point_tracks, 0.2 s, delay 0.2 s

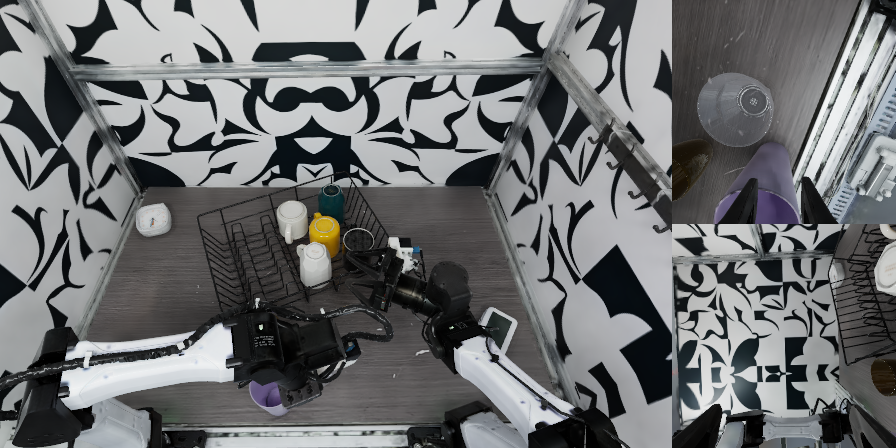R 32 90 723, -91 -32 26, -1 64 77, 95. L -53 291 699, 20 52 83, 32 77 -55, 29. Camera 889, 0 -63 -78
0: (412.2, 293.5, 0.691)
1: (353.8, 253.1, 0.679)
2: (351.4, 285.8, 0.767)
10: (288.0, 366.7, 0.599)
11: (311.2, 392.9, 0.685)
12: (303.8, 366.6, 0.712)

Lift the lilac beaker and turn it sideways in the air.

0: (412.2, 293.5, 0.691)
1: (353.8, 253.0, 0.679)
2: (351.4, 286.0, 0.767)
10: (263.2, 382.3, 0.575)
11: (295.5, 402.1, 0.665)
12: (283.2, 371.8, 0.693)
